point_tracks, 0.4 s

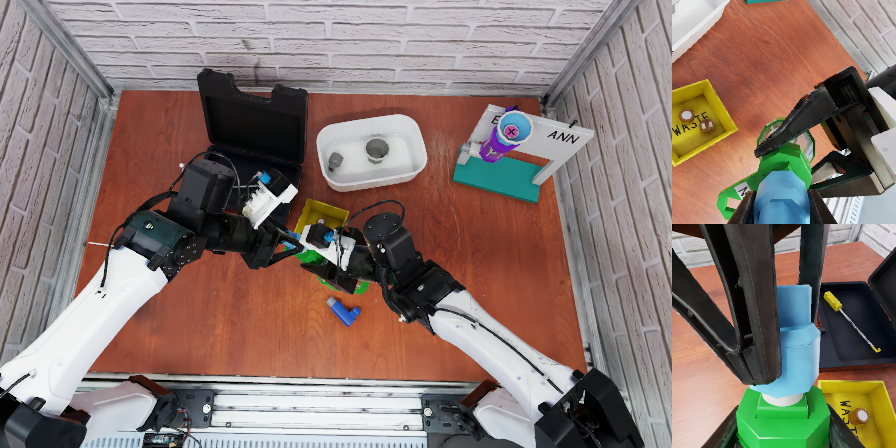R -42 54 753, -83 -10 55, 32 -89 32, 44. L -76 31 714, 76 14 64, 51 48 -71, 31. Camera 911, 1 -34 -94
0: (370.7, 264.0, 0.688)
1: (306.9, 270.1, 0.743)
2: (318.7, 238.0, 0.763)
10: (227.4, 233.1, 0.637)
11: (298.3, 249.4, 0.696)
12: (285.4, 234.4, 0.732)

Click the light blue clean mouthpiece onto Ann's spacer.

0: (370.1, 263.5, 0.687)
1: (309.5, 258.5, 0.747)
2: (313.1, 248.4, 0.753)
10: (232.1, 234.5, 0.645)
11: (297.6, 247.2, 0.714)
12: (292.6, 241.4, 0.729)
